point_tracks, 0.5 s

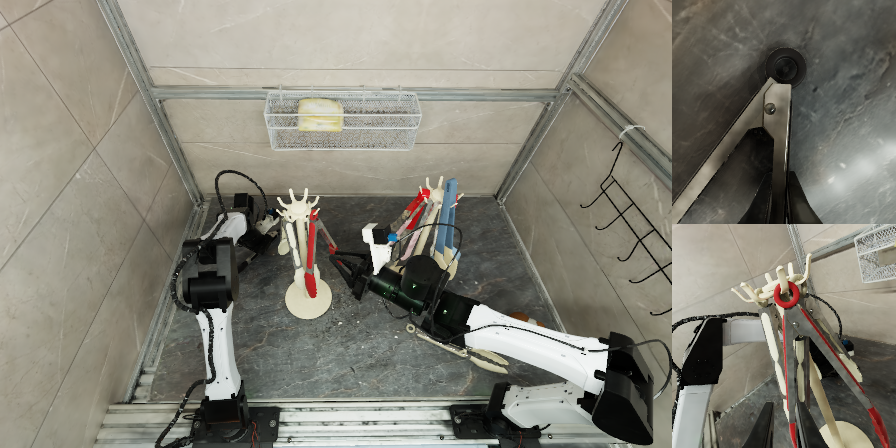R 4 69 661, -84 -41 36, 51 -36 78, 18. L -241 78 1062, 15 38 91, 86 41 -31, 10. Camera 886, 1 -64 -77
0: (389.8, 285.0, 0.618)
1: (333.3, 261.3, 0.646)
2: (342.4, 253.2, 0.675)
10: (249.5, 234.8, 0.953)
11: (267.4, 249.3, 1.058)
12: (260.3, 245.5, 1.067)

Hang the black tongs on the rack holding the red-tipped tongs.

0: (389.7, 285.0, 0.618)
1: (333.2, 261.2, 0.646)
2: (342.2, 253.3, 0.675)
10: (246.5, 227.1, 0.921)
11: (264.4, 242.6, 1.026)
12: (259.6, 240.0, 1.033)
